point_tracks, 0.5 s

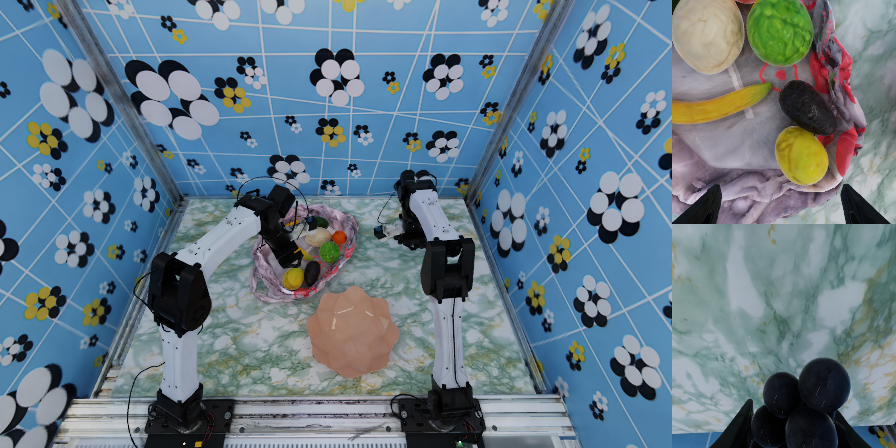R 248 56 998, 20 58 79, -2 -80 60, 48. L -135 89 910, 22 52 83, 52 65 -55, 84. Camera 888, 0 -64 -77
0: (411.8, 219.1, 0.904)
1: (413.9, 249.9, 0.978)
2: (410.4, 232.6, 1.019)
10: (274.8, 234.2, 0.811)
11: (298.4, 266.9, 0.882)
12: (283.0, 242.0, 0.939)

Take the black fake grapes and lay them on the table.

0: (410.3, 228.6, 0.935)
1: (412.5, 253.1, 1.018)
2: (411.1, 246.9, 1.034)
10: (277.9, 236.9, 0.821)
11: (293.6, 273.4, 0.886)
12: (277.3, 249.3, 0.942)
